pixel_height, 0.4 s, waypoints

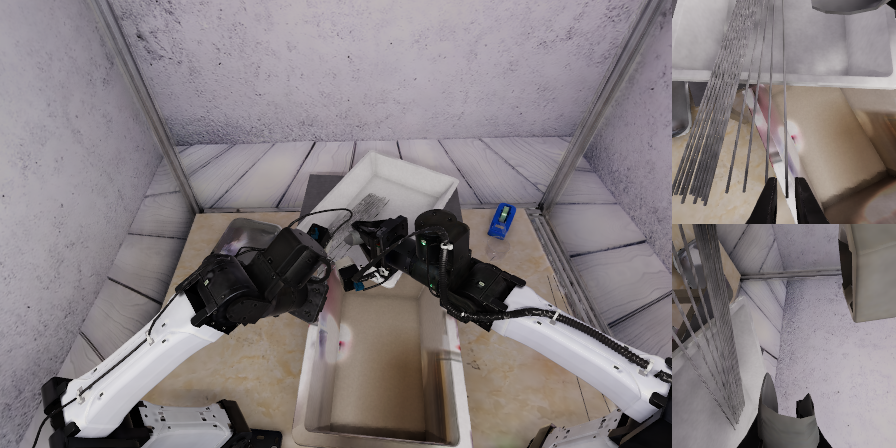R 25 512 451, -69 21 70, -11 -98 18, 21. L -63 573 364, 30 78 54, 87 0 -49, 12. Camera 883, -3 74 68, 100 4 0

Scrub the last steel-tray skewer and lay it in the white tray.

R367225370460515513497 L303291344508499495499
